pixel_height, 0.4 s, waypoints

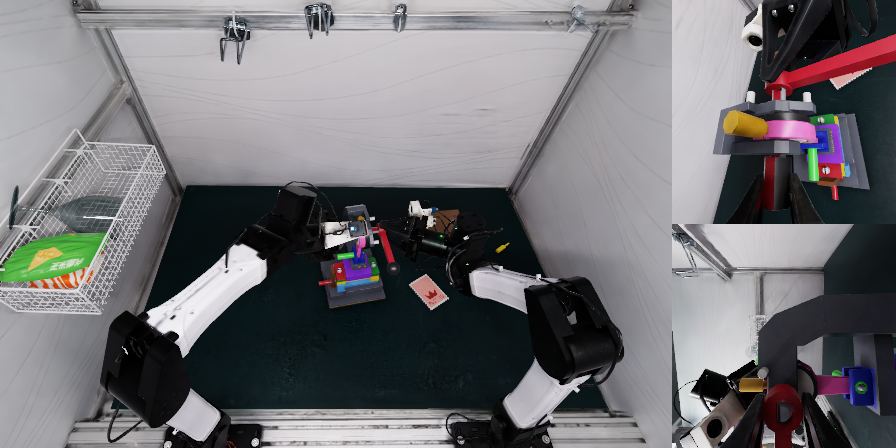R 119 639 515, -94 0 34, 0 100 0, 28. L 18 629 490, 62 58 52, 16 56 -81, 22. Camera 877, 1 77 64, 100 -1 0

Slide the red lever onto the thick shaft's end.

R376232238497496499486 L342236244499501500488
